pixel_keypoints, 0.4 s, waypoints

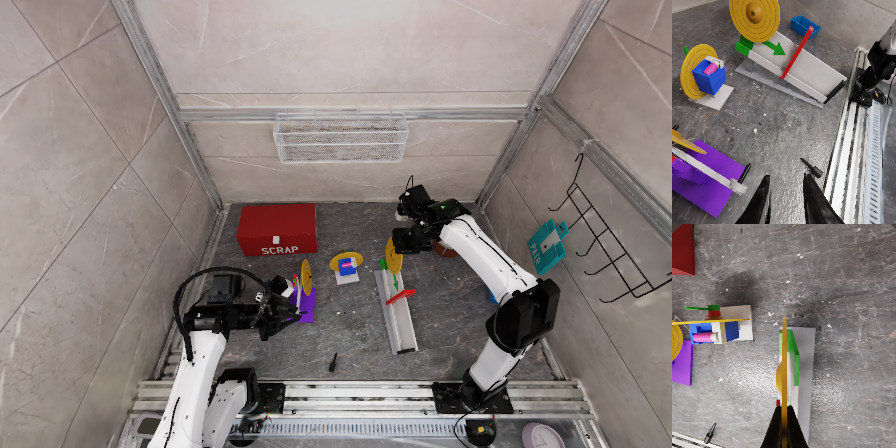R 193 76 831, -20 41 89, 98 0 22, 3. L -109 232 714, 83 13 54, 41 53 -75, 24. Camera 901, 0 -64 -77

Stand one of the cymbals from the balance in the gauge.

R582515507561537507565537505 L412637500461646496456622504
